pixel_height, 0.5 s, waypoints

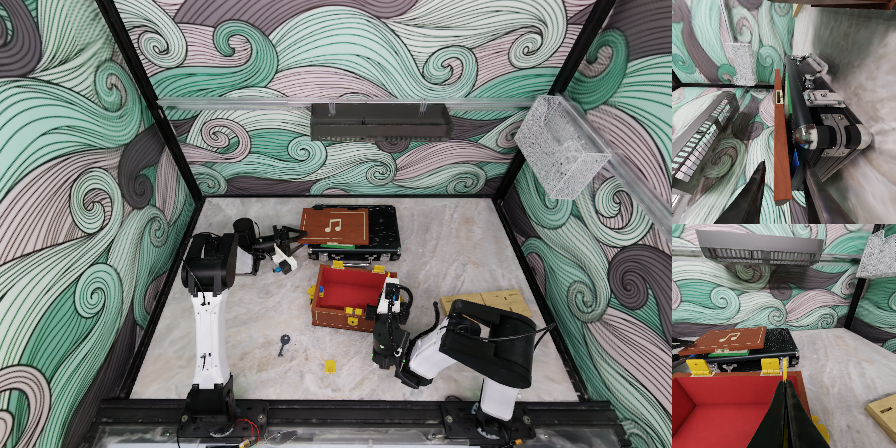R 130 730 420, 14 1 99, 99 1 -14, 3. L -107 796 628, 96 4 27, -3 100 -4, 38. Camera 871, 0 76 65, 100 0 0

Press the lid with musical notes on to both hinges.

R388285141500500500497 L303237076501499500496
